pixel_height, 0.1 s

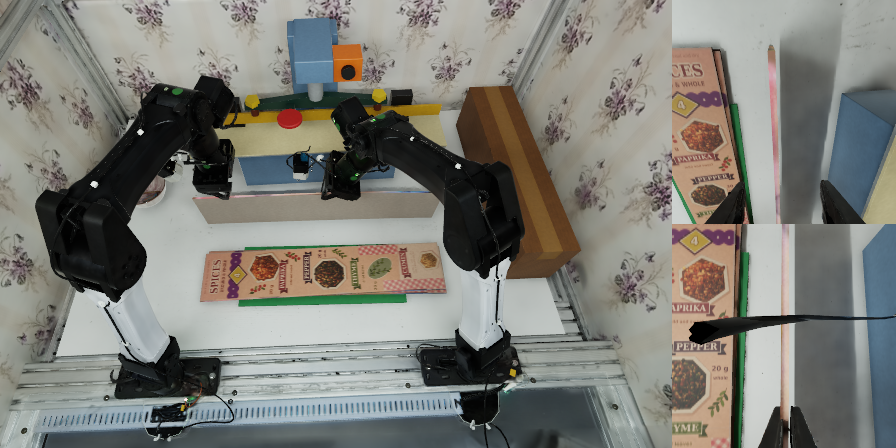R -23 702 501, -50 86 3, -3 -5 100, 4. L -236 652 491, 1 99 13, -4 -13 99, 48. Camera 840, 0 86 52, 100 0 0

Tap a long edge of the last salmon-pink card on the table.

R326194138500500500496 L228189163500500499492
